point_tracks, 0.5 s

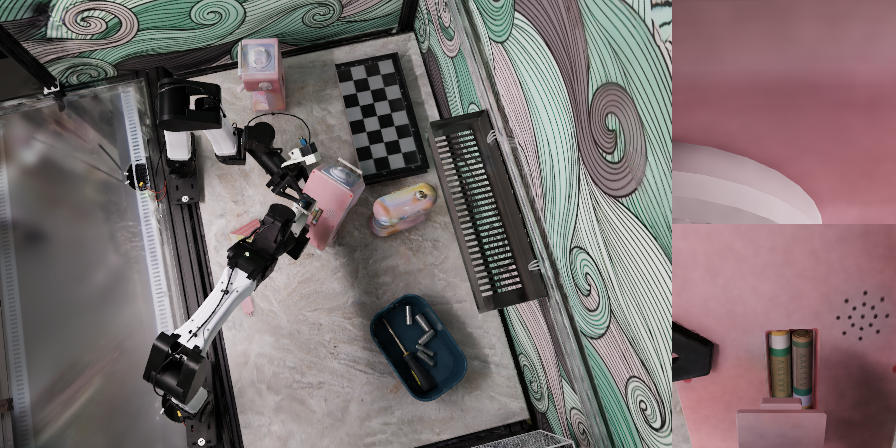R -81 2 1296, 38 -30 87, 80 59 -14, 24. L -75 -66 1360, 69 73 -4, -39 32 -87, 47. Camera 1417, 0 -24 -97
0: (277.7, 241.7, 1.191)
1: (294.3, 219.5, 1.299)
2: (309.1, 230.5, 1.292)
10: (273.0, 162.6, 1.364)
11: (300.0, 201.2, 1.331)
12: (311.6, 193.8, 1.389)

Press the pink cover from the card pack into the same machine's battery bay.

0: (286.5, 238.9, 1.214)
1: (305.2, 219.1, 1.320)
2: (312.1, 223.8, 1.317)
10: (272.8, 162.6, 1.365)
11: (303.3, 199.0, 1.352)
12: (307.0, 196.7, 1.371)
